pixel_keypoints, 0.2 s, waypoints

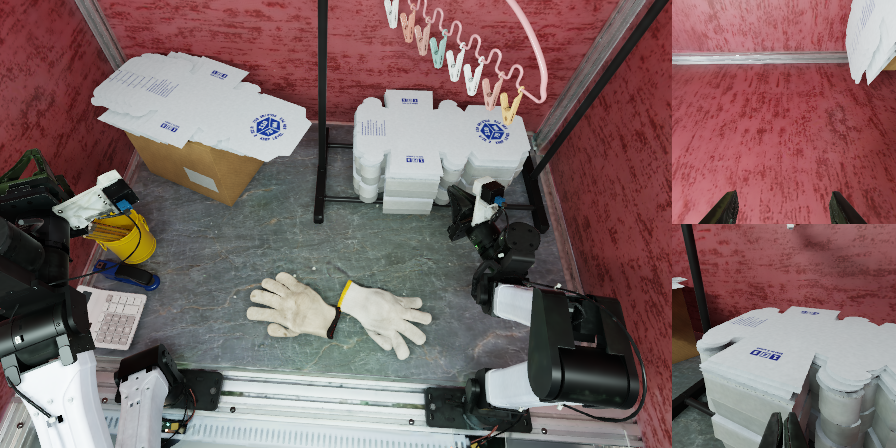R 243 -66 803, -39 -80 46, 92 -33 21, 0. L -410 -76 550, -31 -83 47, -2 50 87, 54. Camera 853, 1 -50 -86

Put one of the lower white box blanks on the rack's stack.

R639526492595463501628444494 L207527498227444502193392495
